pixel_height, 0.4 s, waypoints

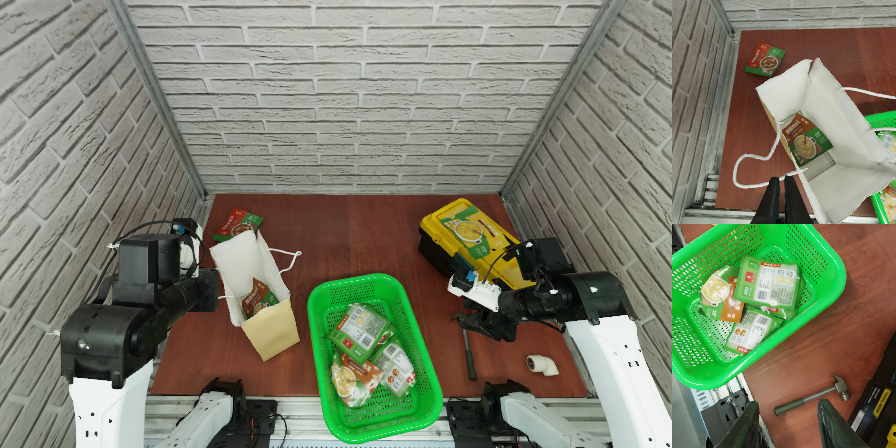R 271 629 269, -49 85 22, 42 1 91, 40. L -247 518 294, -5 72 69, 100 5 2, 3. Camera 883, 0 78 63, 100 0 0

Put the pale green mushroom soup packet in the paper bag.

R468315255500500500501 L233278367506543516512
